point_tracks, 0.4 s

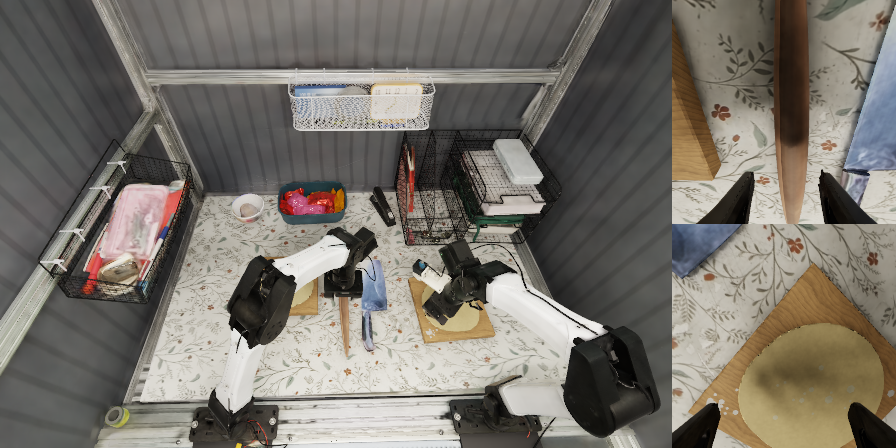R 281 207 860, -9 40 91, 68 -64 35, 88. L 19 207 905, -2 65 76, 100 1 2, 46. Camera 882, -1 -63 -77
0: (459.1, 290.8, 0.751)
1: (427.9, 314.8, 0.841)
2: (450.4, 286.0, 0.879)
10: (344.2, 273.9, 0.814)
11: (354.1, 296.5, 0.905)
12: (331.1, 296.4, 0.904)

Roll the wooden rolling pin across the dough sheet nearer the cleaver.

0: (459.1, 290.8, 0.751)
1: (427.9, 314.9, 0.841)
2: (450.4, 286.1, 0.879)
10: (344.6, 280.0, 0.825)
11: (354.7, 300.8, 0.918)
12: (332.5, 301.5, 0.916)
